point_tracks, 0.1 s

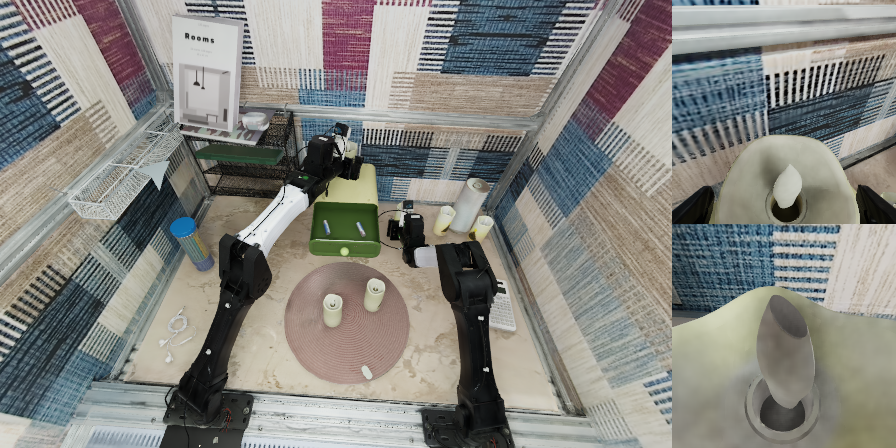R 242 -10 1059, 0 -45 89, 100 1 0, 70. L 37 -211 873, 47 -48 74, 88 36 -32, 86. Camera 817, 1 -66 -75
0: (407.7, 237.1, 0.952)
1: (388.5, 221.2, 1.059)
2: (412.4, 221.4, 1.059)
10: (329.2, 168.9, 0.784)
11: (363.5, 160.7, 0.856)
12: (333.0, 150.9, 0.890)

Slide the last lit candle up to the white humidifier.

0: (407.7, 237.1, 0.952)
1: (389.3, 221.2, 1.059)
2: (411.7, 221.4, 1.059)
10: (328.7, 169.1, 0.786)
11: (363.1, 161.0, 0.858)
12: (332.4, 151.1, 0.891)
